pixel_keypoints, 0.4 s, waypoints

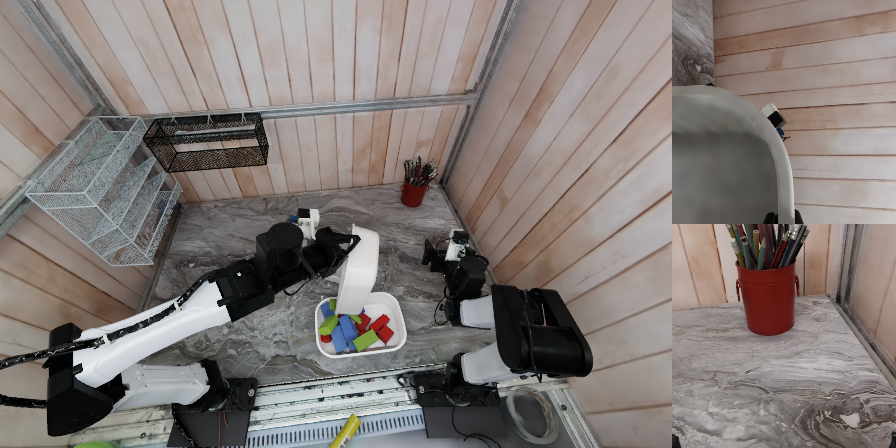R 330 60 812, 4 -65 76, 100 5 -2, 95. L 40 36 569, 80 -30 51, 27 -59 -76, 6. Camera 805, -3 -63 -78

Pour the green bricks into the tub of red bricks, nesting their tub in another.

R617575500 L497520531531511592524513576
